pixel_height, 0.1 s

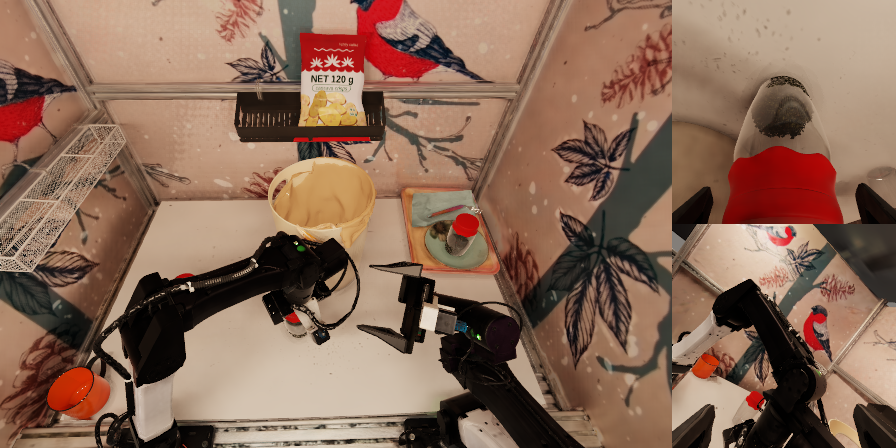R 63 477 268, -96 -29 3, 21 -60 77, 93. L -87 716 384, -15 97 20, -85 -2 -53, 93. Camera 841, 1 74 67, 100 -1 0

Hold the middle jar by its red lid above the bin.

R372298364500500500501 L296305126500500500501
